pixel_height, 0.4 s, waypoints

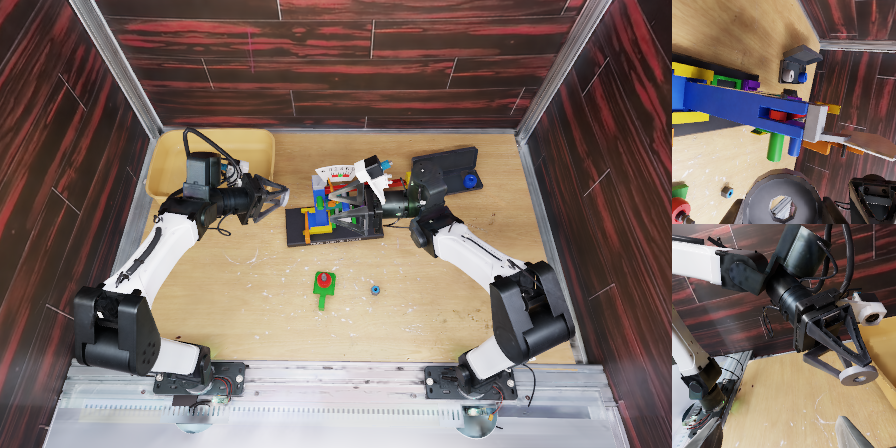R -7 694 428, -100 1 -4, -4 26 97, 63. L -136 760 498, 78 48 41, 43 -88 22, 43. Camera 981, -1 87 49, 100 1 0

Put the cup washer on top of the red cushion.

R335208288500500500500 L292203265503496468457
